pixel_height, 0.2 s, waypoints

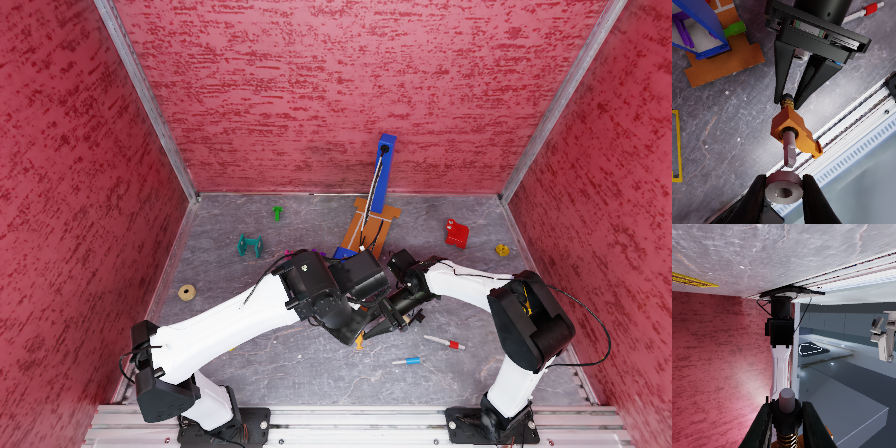R 73 754 301, -82 27 -50, 53 3 -85, 19. L 28 642 268, 23 96 15, 75 -8 -65, 24. Camera 893, 1 77 64, 100 -1 0

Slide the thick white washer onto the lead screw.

R360334132498499497481 L347323251502499499476
